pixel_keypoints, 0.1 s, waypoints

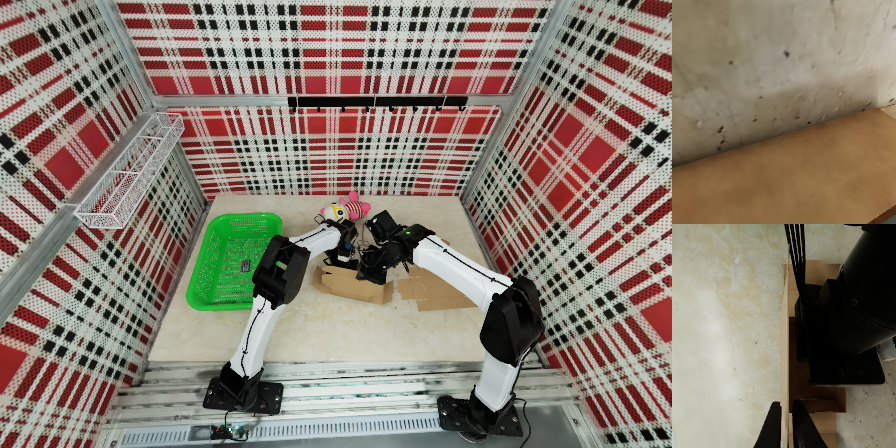R 72 152 810, -48 51 71, 21 -72 66, 6. L 48 211 932, 33 81 49, 91 -13 -39, 0. Camera 855, 2 -66 -75

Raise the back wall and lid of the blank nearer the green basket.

R549549497523584491525566503 L503555505516594508510593507
